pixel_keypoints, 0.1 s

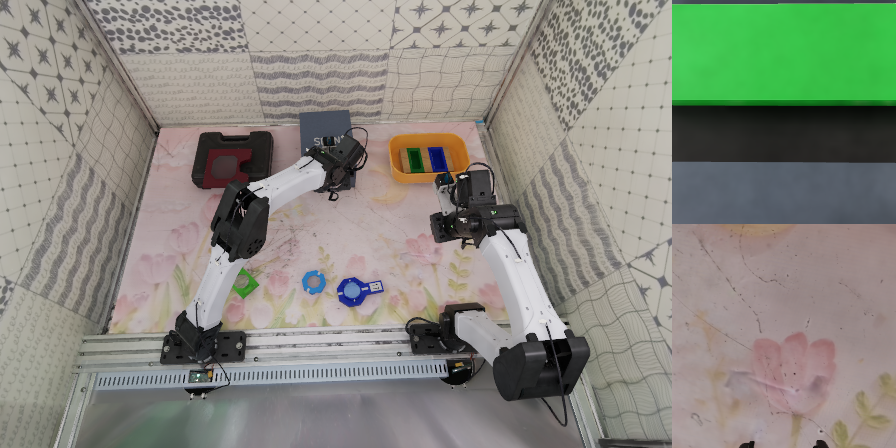R 253 5 876, -12 4 99, 97 -20 12, 24. L -17 -123 1064, -5 -3 100, 100 -7 5, 14. Camera 941, 0 -49 -87

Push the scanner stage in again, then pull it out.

R627500500595506500612500500 L497438488499442489493443490
